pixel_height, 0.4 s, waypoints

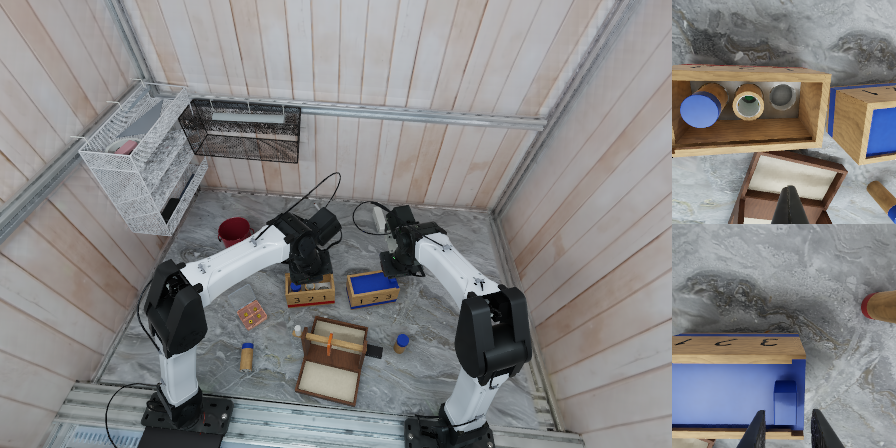R 174 760 464, -4 97 24, 98 0 18, 28. L -37 730 422, 17 98 13, 97 -19 16, 0. Camera 880, 1 77 64, 100 -2 0

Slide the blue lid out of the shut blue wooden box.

R392277096495500499499 L317279150500500501500
